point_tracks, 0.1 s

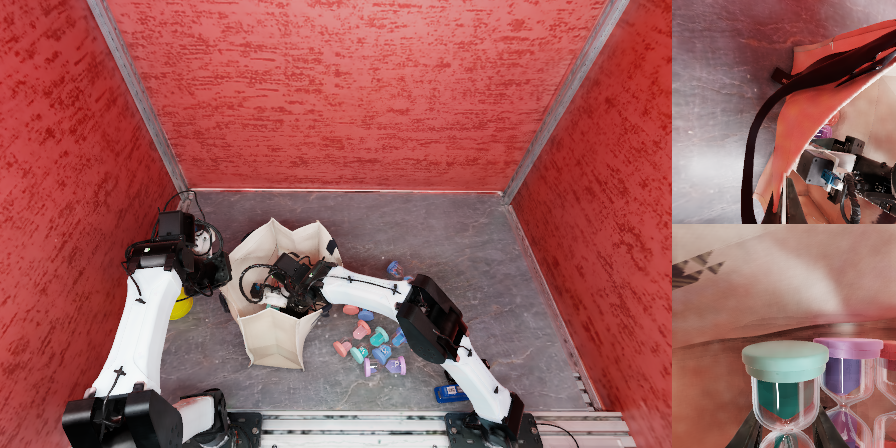R -132 241 897, -43 54 73, 15 -75 64, 34. L -250 122 776, 22 25 94, 92 -36 -12, 2. Camera 888, 2 -63 -77
0: (302.1, 297.6, 0.810)
1: (283.6, 324.5, 0.880)
2: (288.6, 305.6, 0.915)
10: (194.4, 271.0, 0.662)
11: (231.1, 275.5, 0.774)
12: (222.5, 278.8, 0.777)

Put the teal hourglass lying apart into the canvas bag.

0: (302.5, 299.0, 0.813)
1: (284.3, 325.6, 0.883)
2: (288.9, 308.3, 0.916)
10: (194.4, 271.0, 0.662)
11: (230.7, 275.7, 0.774)
12: (223.0, 278.6, 0.777)
